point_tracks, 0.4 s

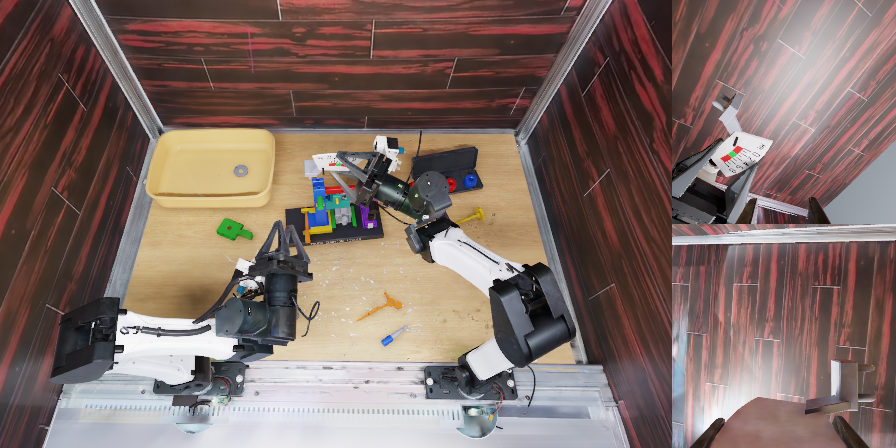R 7 -116 794, -89 -45 1, -20 42 88, 59. L -95 11 731, 0 -92 38, -57 -31 -76, 28. Camera 981, -1 -49 -87
0: (394.0, 192.7, 0.793)
1: (344.1, 153.6, 0.760)
2: (335.7, 175.6, 0.829)
10: (280.6, 295.6, 0.685)
11: (274.8, 225.9, 0.713)
12: (292.6, 233.9, 0.749)

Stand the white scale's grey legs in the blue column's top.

0: (394.7, 181.4, 0.833)
1: (342.8, 149.7, 0.817)
2: (339.8, 172.0, 0.882)
10: (280.7, 295.7, 0.686)
11: (274.7, 225.9, 0.713)
12: (292.8, 234.0, 0.750)
